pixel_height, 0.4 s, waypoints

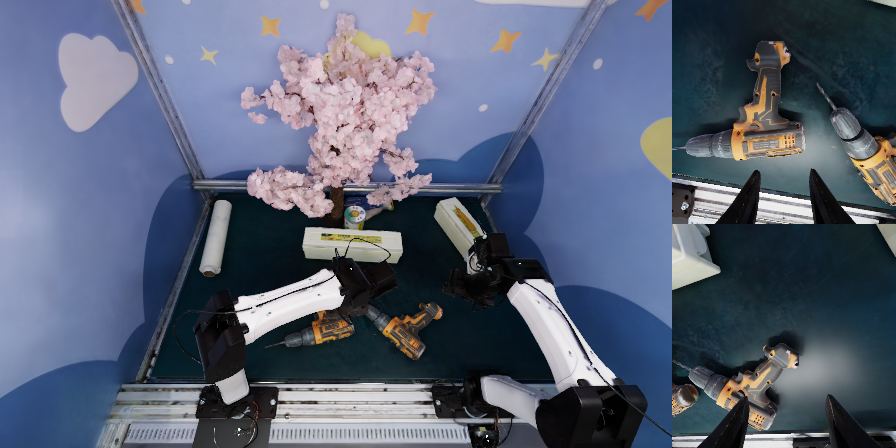R 343 726 362, -12 95 29, 94 20 -26, 59. L 27 732 322, -7 96 28, 99 2 17, 40. Camera 882, 1 77 64, 100 -1 0

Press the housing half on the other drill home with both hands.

R461287175512494496501 L303281215521519487520
